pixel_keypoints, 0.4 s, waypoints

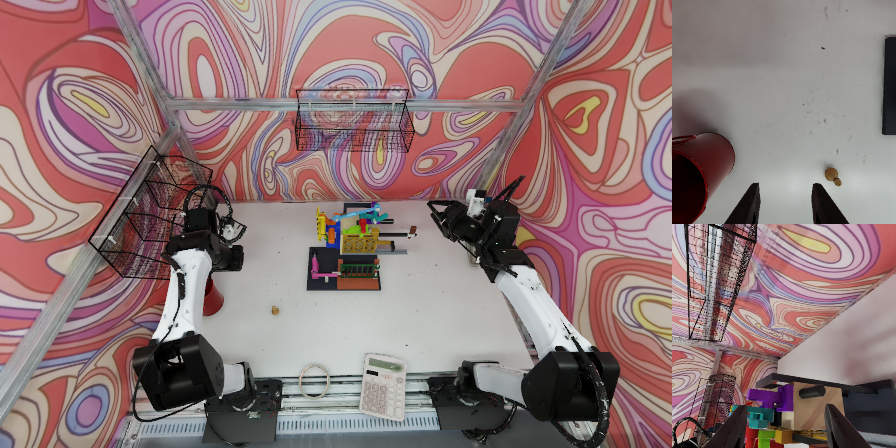R 276 -40 774, -53 -48 69, 43 55 72, 49. L -296 112 802, 3 27 96, 100 -4 -2, 32. Camera 890, 1 -64 -77

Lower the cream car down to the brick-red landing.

R637499575598459532596483546 L381547500410557500389557500
